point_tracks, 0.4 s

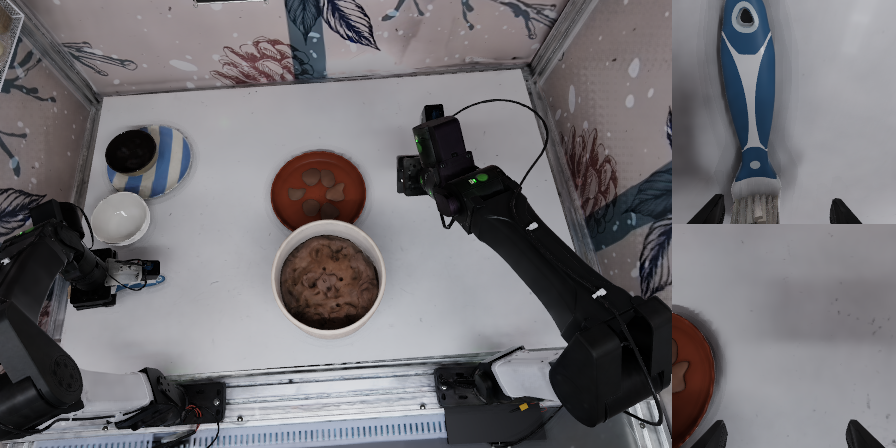R 165 -108 760, -2 -30 95, 100 -7 0, 67. L -460 132 811, -13 43 89, 19 89 -41, 61. Camera 840, -1 -36 -93
0: (439.6, 179.7, 0.645)
1: (399.9, 168.9, 0.760)
2: (445.6, 165.7, 0.760)
10: (83.9, 269.2, 0.704)
11: (108.4, 308.4, 0.794)
12: (110.2, 270.0, 0.827)

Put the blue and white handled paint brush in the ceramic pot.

0: (439.6, 179.7, 0.645)
1: (399.6, 168.9, 0.760)
2: (445.9, 165.6, 0.760)
10: (90.7, 271.3, 0.733)
11: (113.3, 305.1, 0.828)
12: (114.3, 271.6, 0.856)
